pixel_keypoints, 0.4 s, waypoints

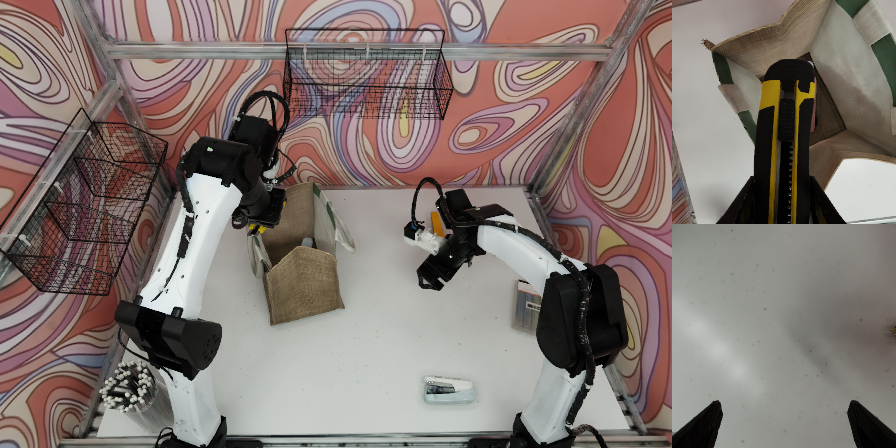R 233 115 923, -19 50 85, 65 -58 49, 92. L -145 -13 766, 1 30 95, 98 18 -7, 35. Camera 888, 0 -63 -77

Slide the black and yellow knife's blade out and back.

R619538501585593503608552499 L438462594455502577434495575
